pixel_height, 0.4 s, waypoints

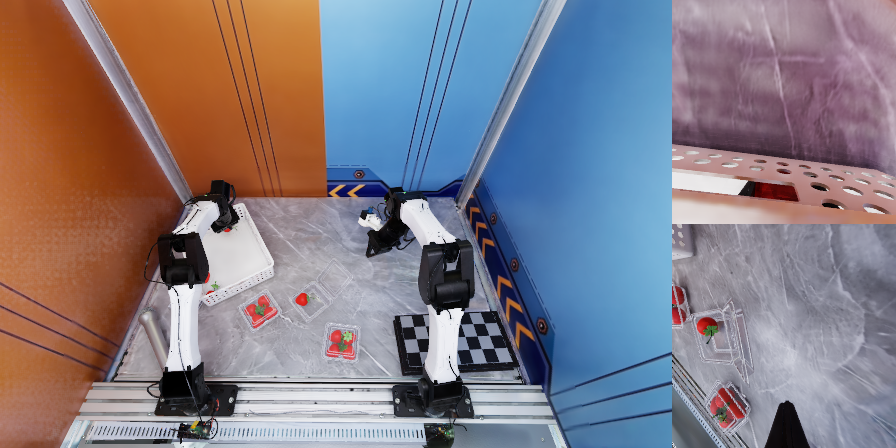R 100 762 519, -49 87 -8, 75 46 48, 0. L -439 860 723, -24 89 38, 79 -5 62, 38. Camera 892, -1 76 65, 100 1 0

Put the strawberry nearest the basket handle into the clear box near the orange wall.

R370254130500500500500 L226225032499500500493
